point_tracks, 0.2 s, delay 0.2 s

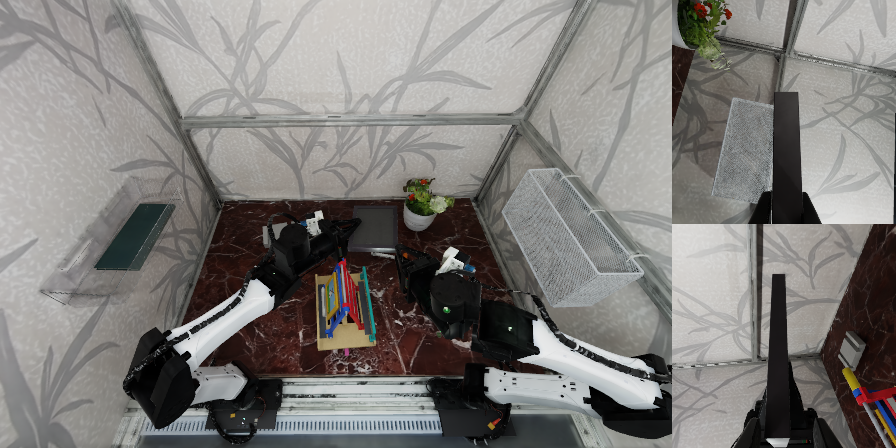R 142 67 605, -34 -58 74, 13 75 65, 30. L 51 3 687, 80 -47 37, -13 -74 -66, 14. Camera 888, -1 -64 -77
0: (433.4, 296.5, 0.516)
1: (400.8, 246.3, 0.589)
2: (400.2, 261.9, 0.621)
10: (316.9, 249.5, 0.642)
11: (355.9, 220.1, 0.676)
12: (357.0, 230.2, 0.698)

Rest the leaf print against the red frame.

0: (426.7, 289.4, 0.525)
1: (394.1, 240.9, 0.596)
2: (393.5, 256.6, 0.629)
10: (316.9, 249.5, 0.642)
11: (356.2, 222.3, 0.680)
12: (356.8, 228.2, 0.694)
